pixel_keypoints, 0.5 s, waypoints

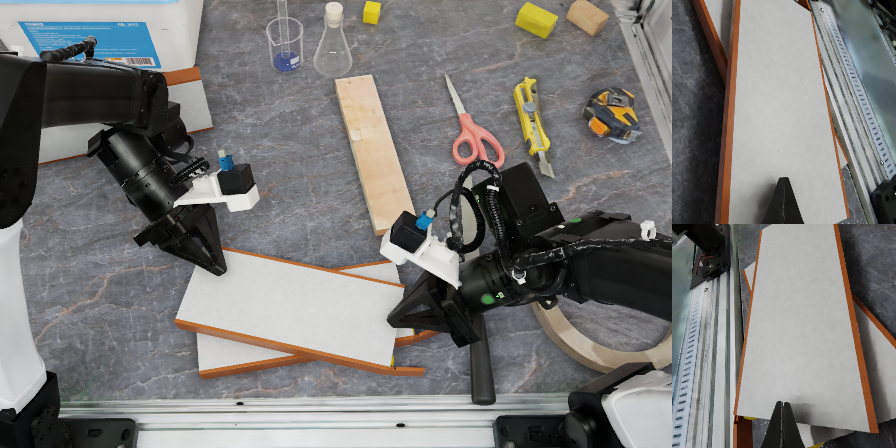R 74 110 705, -80 41 44, 17 -54 82, 0. L -147 51 740, 57 79 23, -25 44 -86, 0. Camera 727, 2 -50 -87

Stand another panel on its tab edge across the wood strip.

R658583498564648500566631500 L319445500378568500385556500
